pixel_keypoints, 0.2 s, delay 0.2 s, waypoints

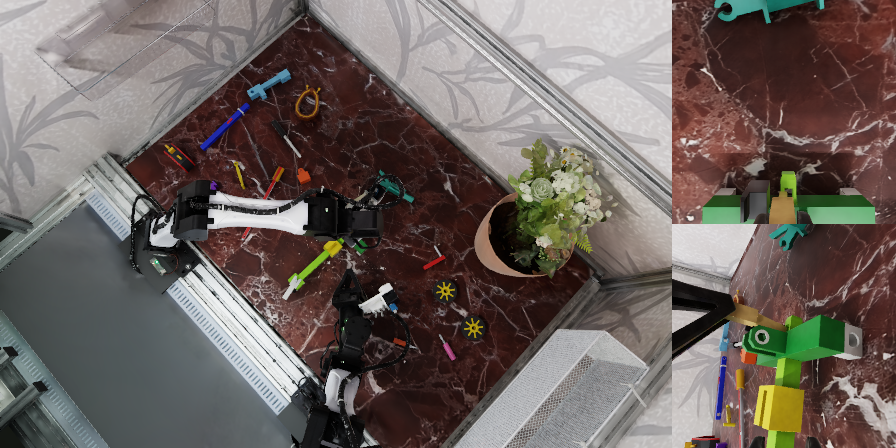R 37 126 1083, 1 -85 53, 33 50 80, 17. L 48 -10 1088, 30 -9 95, 69 71 -15, 11. Camera 1166, 0 -21 -98

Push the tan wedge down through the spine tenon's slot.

R515647501512571497517582503 L506500498523499499517490497
